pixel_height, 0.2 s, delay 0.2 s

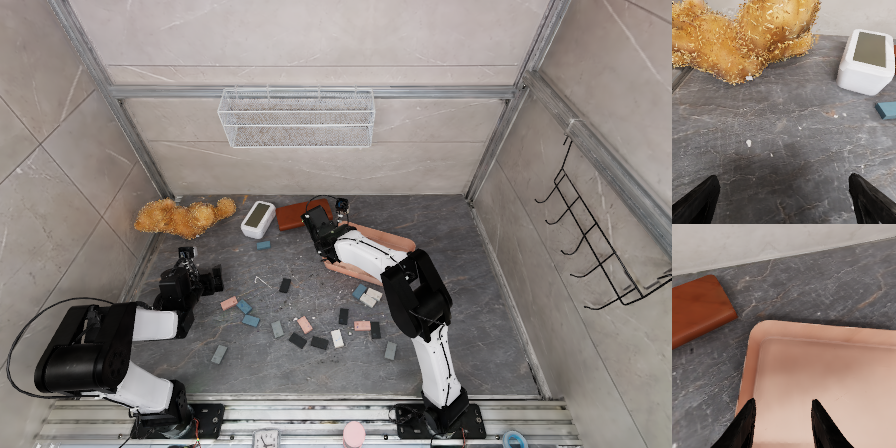R 24 758 603, 24 66 71, 96 -6 -28, 41. L -396 806 504, -9 46 88, 99 -1 11, 92. Camera 870, 0 76 65, 100 0 0

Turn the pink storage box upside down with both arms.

R334237103486508494499
